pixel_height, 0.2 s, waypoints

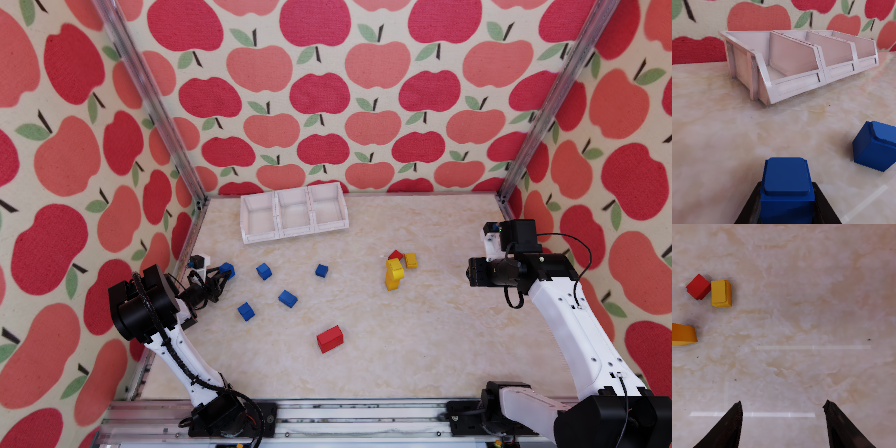R 349 697 414, 0 87 49, 100 1 -1, 59. L -370 845 519, 49 24 84, 87 -11 -48, 31. Camera 883, -2 77 64, 100 2 0

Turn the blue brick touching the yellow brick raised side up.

R482273186500500500501 L223269044514503503488
